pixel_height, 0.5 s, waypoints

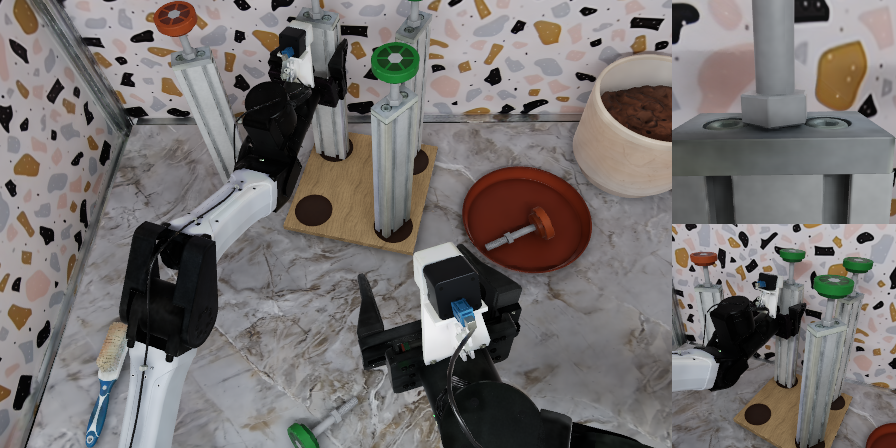R 36 448 214, -26 11 96, 96 -2 27, 86. L -70 583 685, 34 -21 92, 94 0 -35, 69. Camera 853, -7 85 52, 100 8 0

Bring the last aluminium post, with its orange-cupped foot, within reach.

R415274405500500500502 L321050259494500502497
